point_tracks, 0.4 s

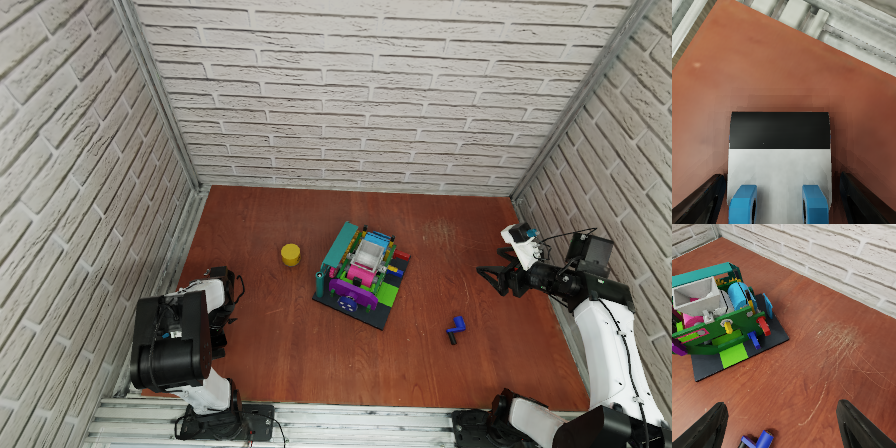R 360 86 777, -55 -19 82, 78 -47 41, 78. L -350 312 868, -49 69 54, -44 -73 53, 83. Camera 905, 4 -61 -79
0: (548.0, 278.5, 0.679)
1: (479.8, 273.0, 0.757)
2: (505.1, 250.8, 0.797)
10: (213.4, 320.8, 0.803)
11: (195.3, 327.9, 0.895)
12: (204.2, 364.7, 0.841)

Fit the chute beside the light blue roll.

0: (547.9, 278.4, 0.679)
1: (479.7, 273.0, 0.757)
2: (505.1, 250.6, 0.797)
10: (213.3, 321.0, 0.804)
11: (196.4, 333.5, 0.887)
12: (202.6, 359.2, 0.849)
